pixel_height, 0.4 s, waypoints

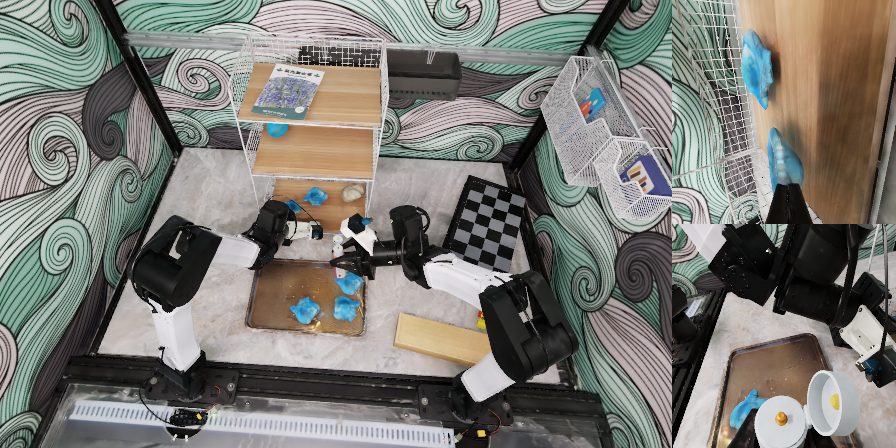R 6 736 403, -94 32 9, 16 21 97, 27. L -131 836 593, 15 53 84, -10 85 -52, 1. Camera 894, 1 83 56, 100 -1 0

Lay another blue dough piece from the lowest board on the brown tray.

R336257158500500500473 L274260069494542503499
